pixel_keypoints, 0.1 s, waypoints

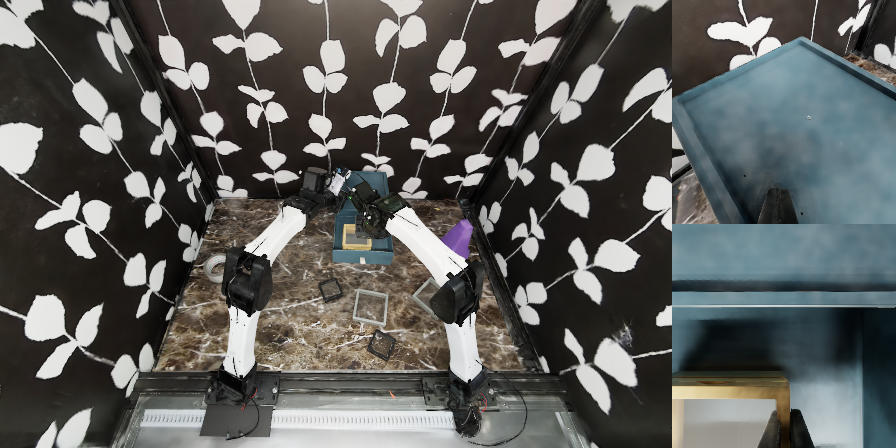R 110 25 886, 3 22 98, 100 4 -3, 7. L 28 -100 939, 59 -21 78, 74 53 -42, 0. Camera 907, 1 -62 -78

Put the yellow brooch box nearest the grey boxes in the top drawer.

R538498498531510498537511499 L486471516509468519505464519
